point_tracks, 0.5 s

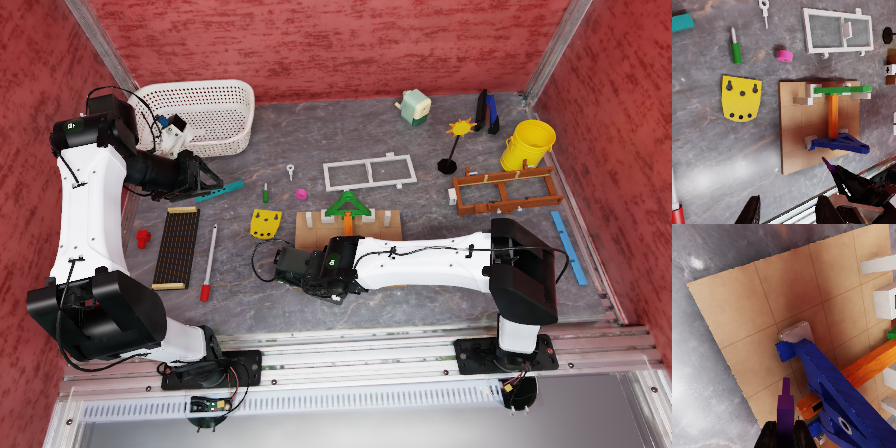R -8 100 801, -4 3 100, 30 -95 4, 8. L -238 -71 718, 53 13 84, 84 -23 -50, 31. Camera 831, -2 -49 -87
0: (334.0, 277.4, 0.682)
1: (330.3, 277.6, 0.801)
2: (334.2, 264.9, 0.802)
10: (150.9, 171.0, 0.618)
11: (219.7, 182.5, 0.705)
12: (201.6, 190.1, 0.731)

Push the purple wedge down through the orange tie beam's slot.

0: (342.5, 258.9, 0.671)
1: (338.3, 268.5, 0.788)
2: (346.8, 263.9, 0.789)
10: (147.2, 168.9, 0.620)
11: (212.9, 178.0, 0.716)
12: (193.3, 183.3, 0.738)
